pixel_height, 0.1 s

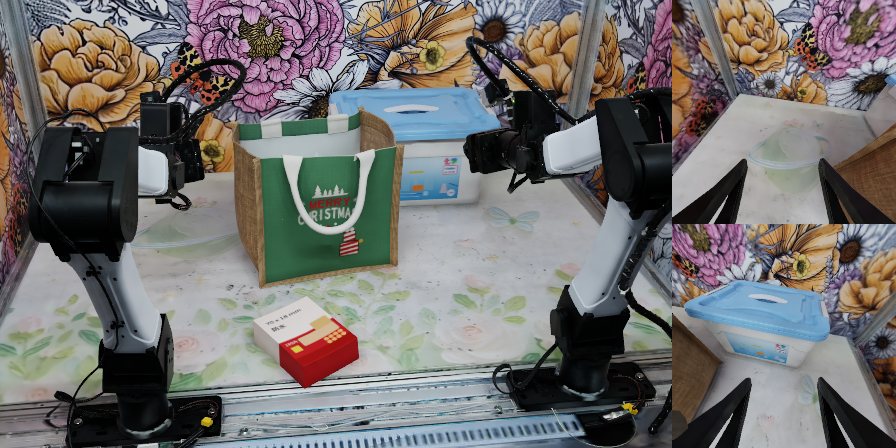R 268 520 1176, -23 31 92, 96 -9 27, 68. L -290 515 1096, -21 34 92, 97 -7 25, 73. Camera 717, 0 50 86, 100 0 0

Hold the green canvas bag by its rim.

R465127235490470495488 L164148235486488495490
